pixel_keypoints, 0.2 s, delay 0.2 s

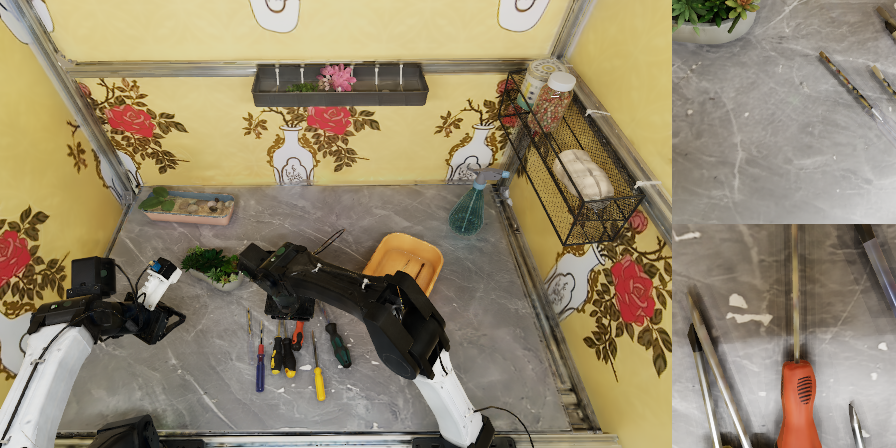R -92 202 891, 2 50 86, 100 6 -6, 34. L -331 189 804, 38 18 91, 86 30 -42, 32. Camera 889, -1 -63 -77

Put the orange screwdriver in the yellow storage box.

R454612517451638515470639516 L289640500349646498330629501
